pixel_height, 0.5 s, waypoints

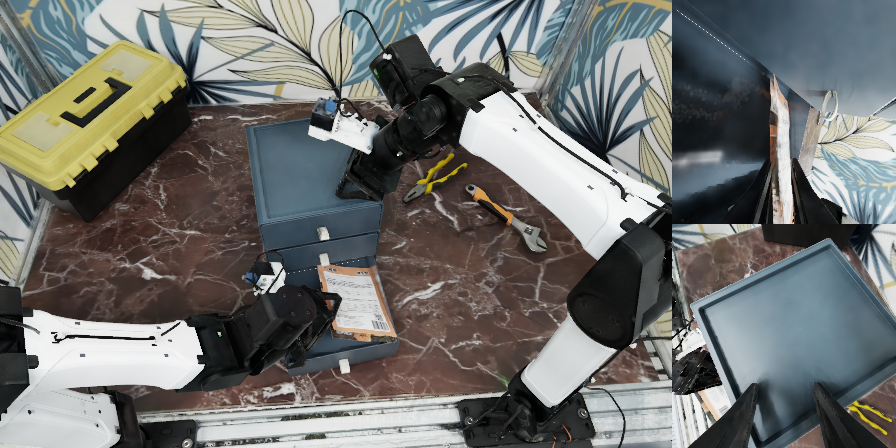R 21 542 443, -55 82 16, 29 1 96, 60. L -8 690 301, 55 58 60, 48 -81 34, 17. Camera 777, 0 83 55, 100 0 0

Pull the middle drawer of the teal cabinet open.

R348190204509494513499 L340307072508520522527
